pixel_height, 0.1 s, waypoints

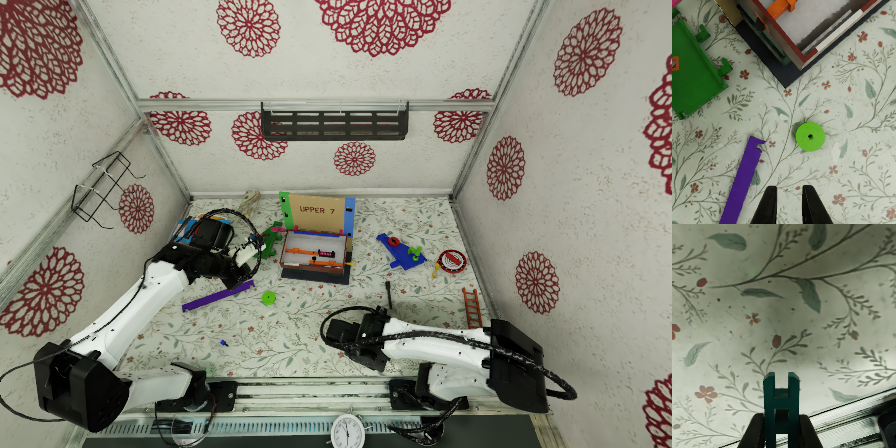R 80 818 221, 6 98 17, 91 2 -41, 17. L -254 700 407, 29 88 37, 68 9 -73, 15. Camera 879, 0 77 64, 100 0 0

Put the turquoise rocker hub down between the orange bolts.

R367353067500499500483 L247272178500501500499
